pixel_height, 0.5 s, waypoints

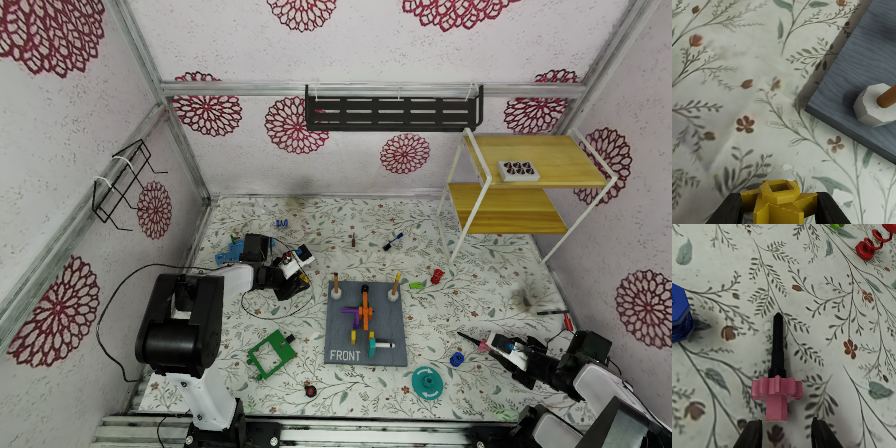R 391 792 263, -44 68 59, 51 -35 79, 31. L -105 781 452, 61 72 34, 50 -1 -87, 39. Camera 833, -1 76 65, 100 1 0

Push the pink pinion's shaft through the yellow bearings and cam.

R492349027495502502501 L301280052500500500461
